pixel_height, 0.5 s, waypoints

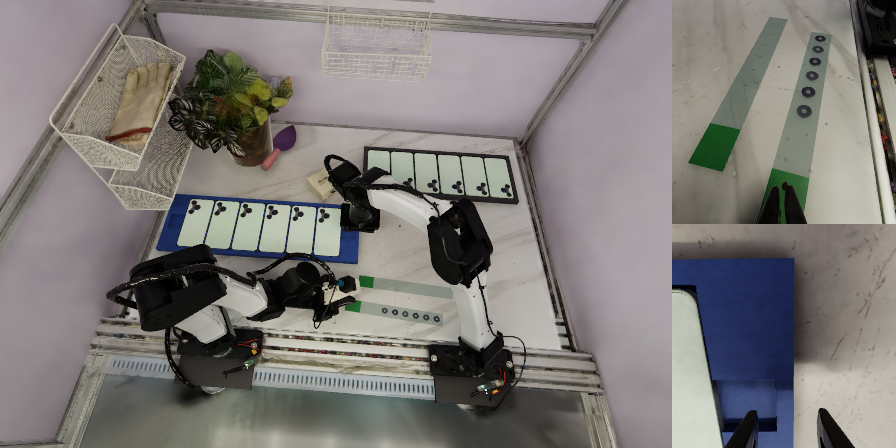R 84 879 484, 1 99 13, 100 0 -7, 35. L 57 879 273, 85 52 8, 9 -1 -100, 2. Camera 919, 2 87 49, 100 -2 0

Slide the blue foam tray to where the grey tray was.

R358228042499500499499 L350301041500500500501
